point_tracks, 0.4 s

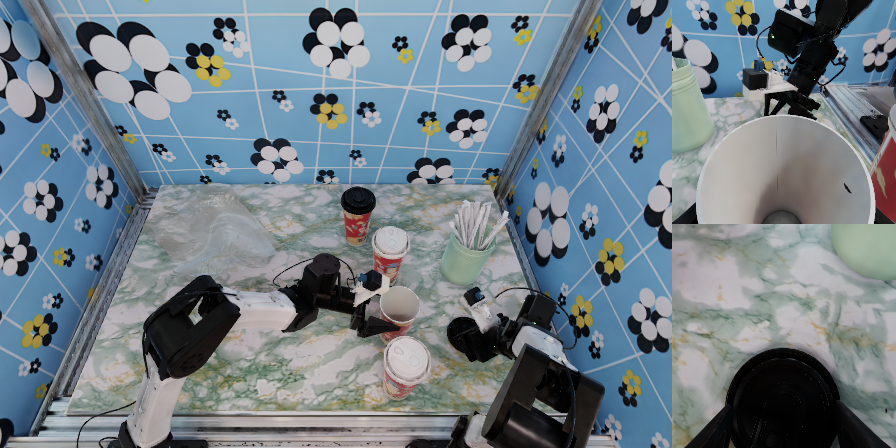R 321 261 898, -25 14 96, 90 -33 28, 72. L 127 188 825, 98 21 5, -13 75 -65, 80. Camera 885, 0 -64 -77
0: (505.4, 341.6, 0.783)
1: (455.5, 341.8, 0.885)
2: (486.4, 325.7, 0.911)
10: (340.5, 299.0, 0.820)
11: (393.3, 331.4, 0.793)
12: (394.7, 290.4, 0.857)

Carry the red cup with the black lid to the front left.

0: (507.7, 341.1, 0.761)
1: (458.1, 337.7, 0.868)
2: (488.8, 320.5, 0.887)
10: (340.4, 299.1, 0.820)
11: (393.2, 330.9, 0.794)
12: (394.7, 291.1, 0.856)
